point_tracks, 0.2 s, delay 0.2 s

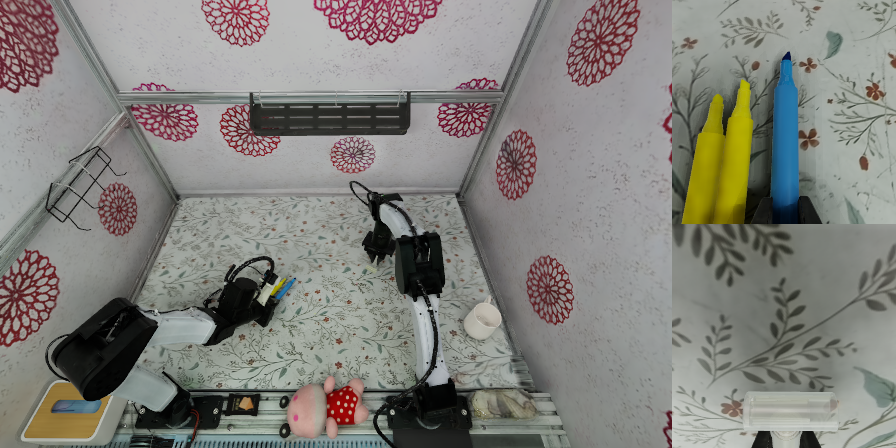R 135 122 1017, -6 73 68, 89 35 -30, 14. L -190 236 927, 42 0 91, 82 43 -38, 14. Camera 875, -1 -64 -77
0: (382.3, 234.9, 0.936)
1: (371.5, 258.3, 1.022)
2: (381.0, 262.2, 1.012)
10: (247.0, 311.7, 0.818)
11: (278.1, 304.3, 0.920)
12: (269.8, 298.4, 0.933)

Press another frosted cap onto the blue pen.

0: (382.7, 231.5, 0.920)
1: (373.7, 256.3, 1.005)
2: (379.3, 258.6, 0.999)
10: (245.3, 308.5, 0.801)
11: (275.3, 300.2, 0.906)
12: (270.4, 296.7, 0.914)
